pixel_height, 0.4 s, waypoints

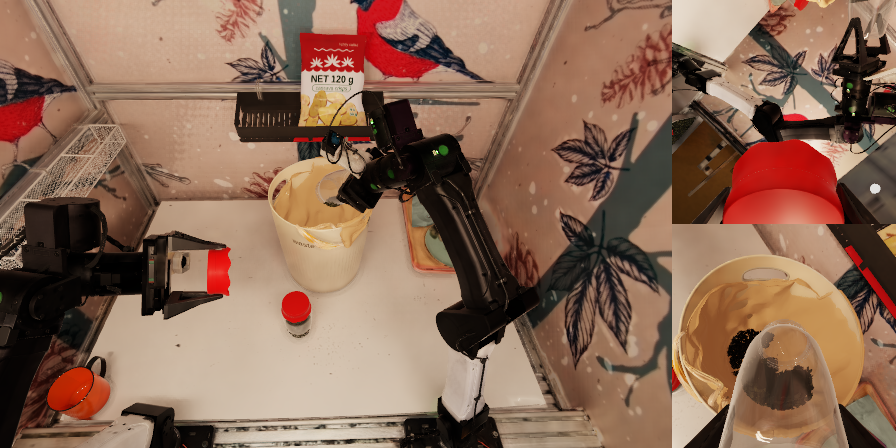R 35 457 519, -45 71 54, 51 -30 81, 66. L -174 411 273, 94 27 21, 5 -71 70, 65. Camera 841, 1 74 67, 100 -1 0

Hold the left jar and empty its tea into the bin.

R351191374444583561460 L214272430500500500459
